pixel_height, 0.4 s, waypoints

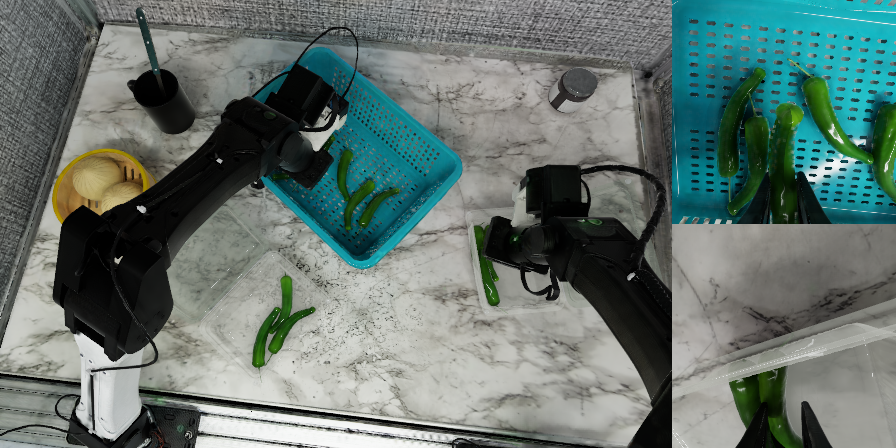R 275 728 176, -8 97 21, 95 14 -28, 22. L -48 705 320, 19 95 24, 77 0 -64, 18. Camera 756, 0 96 29, 100 0 0

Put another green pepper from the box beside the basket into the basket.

R489244016497498500499 L316168021497499501499
